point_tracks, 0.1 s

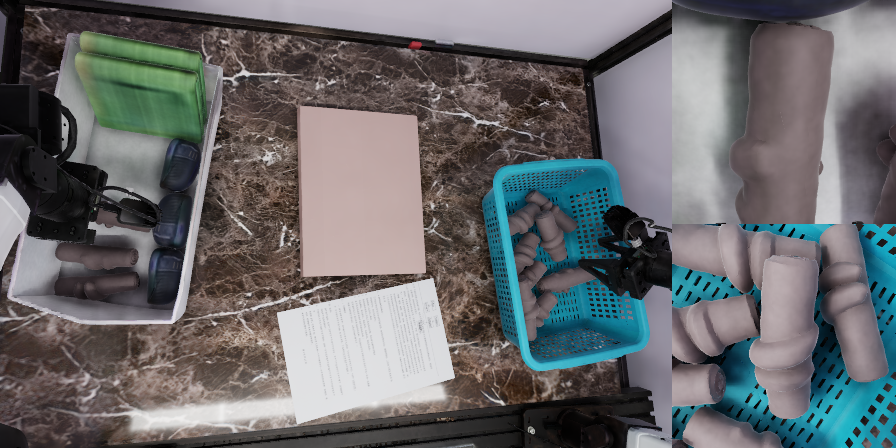R 465 53 712, -45 -16 88, 74 -61 27, 58. L -369 -18 595, -23 14 96, -11 98 -17, 54. Camera 702, 22 -13 -97
0: (677.0, 271.4, 0.607)
1: (583.7, 267.8, 0.701)
2: (608.3, 240.2, 0.723)
10: (51.9, 194.9, 0.479)
11: (83.5, 236.3, 0.589)
12: (94.0, 187.8, 0.601)

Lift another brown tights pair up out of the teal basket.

0: (651.5, 264.7, 0.636)
1: (565.8, 261.4, 0.733)
2: (590.7, 235.4, 0.752)
10: (35.2, 182.1, 0.432)
11: (80.5, 226.3, 0.545)
12: (90.9, 174.2, 0.554)
